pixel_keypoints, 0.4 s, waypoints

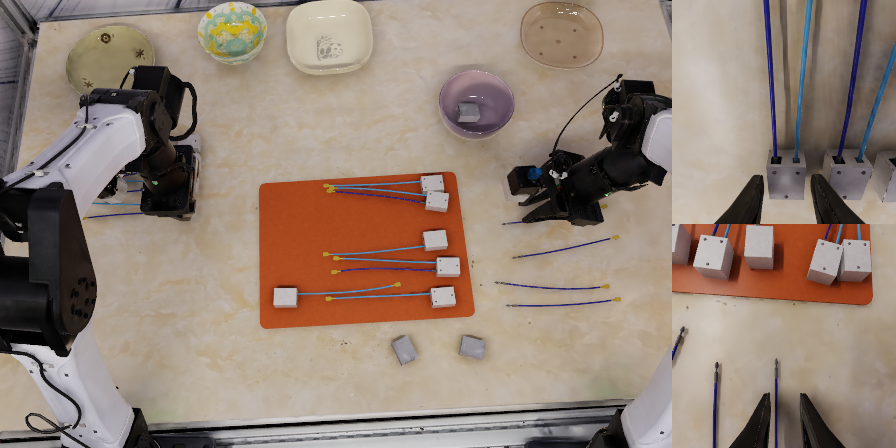R 286 -21 883, -53 36 77, -12 -93 35, 23. L -231 -31 912, 4 39 92, -1 -92 39, 33. Camera 853, -4 -37 -93

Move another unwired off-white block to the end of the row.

R757440524693513518685469521 L318399442348437449341481451
